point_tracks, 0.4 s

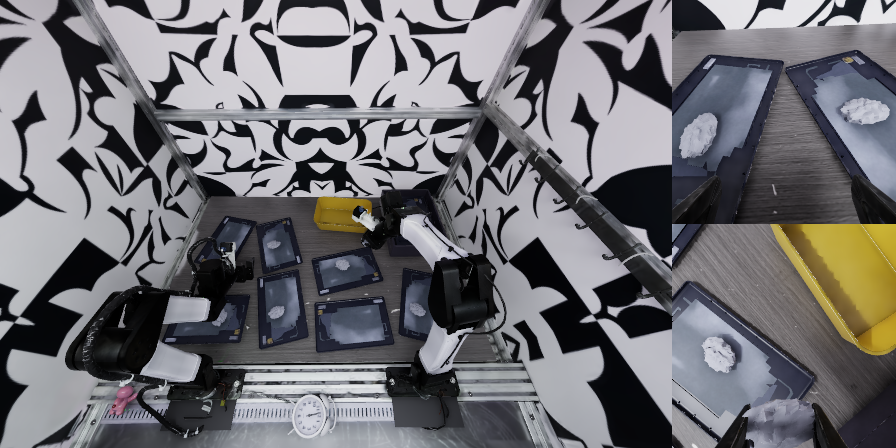R 114 54 826, -39 30 87, 61 -62 49, 43. L -358 134 846, 2 -40 92, 100 4 0, 94. Camera 801, 1 -62 -78
0: (386.7, 229.4, 0.722)
1: (362.5, 244.5, 0.810)
2: (371.9, 233.2, 0.841)
10: (224.8, 280.3, 0.736)
11: (255.2, 260.7, 0.846)
12: (224.4, 259.4, 0.846)

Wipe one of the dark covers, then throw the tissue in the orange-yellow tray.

0: (381.9, 213.8, 0.761)
1: (359.8, 222.1, 0.860)
2: (362.9, 219.0, 0.869)
